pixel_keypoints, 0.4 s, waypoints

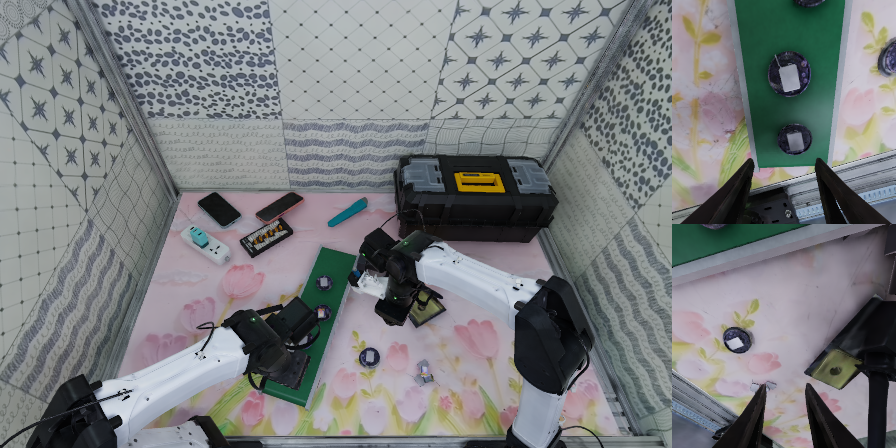R 130 203 852, -1 62 78, 51 -67 54, 37. L -108 303 789, 5 51 86, 94 27 -22, 60. Camera 887, 0 -64 -77

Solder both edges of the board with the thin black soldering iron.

R600537477574586492596569479 L437698500465725501432707499
